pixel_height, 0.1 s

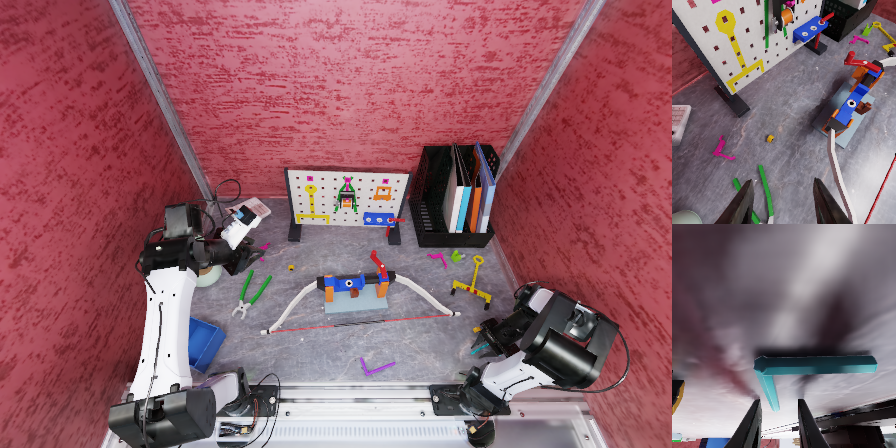R 433 862 233, -40 90 -20, 42 -1 -91, 25. L -194 584 399, 54 64 55, 71 1 -71, 44. Camera 879, 1 77 63, 100 -2 0

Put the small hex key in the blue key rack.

R479350016502501499501 L255248295500500500499
